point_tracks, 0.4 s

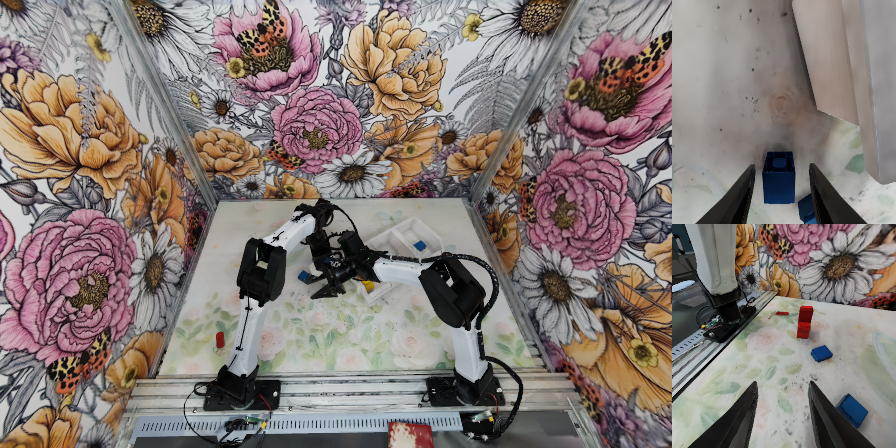R -73 199 847, -88 48 5, -35 -70 62, 50. L -41 118 1007, 19 60 77, 25 73 -63, 52. Camera 887, 0 -65 -76
0: (346.5, 270.5, 0.841)
1: (315.6, 299.0, 0.825)
2: (308.8, 279.6, 0.868)
10: (316.6, 237.8, 0.914)
11: (327.0, 264.5, 0.985)
12: (322.5, 248.7, 1.030)

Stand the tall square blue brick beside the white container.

0: (346.6, 270.5, 0.841)
1: (315.6, 299.0, 0.825)
2: (308.8, 279.6, 0.868)
10: (316.2, 240.8, 0.928)
11: (326.7, 266.8, 0.999)
12: (322.0, 251.0, 1.044)
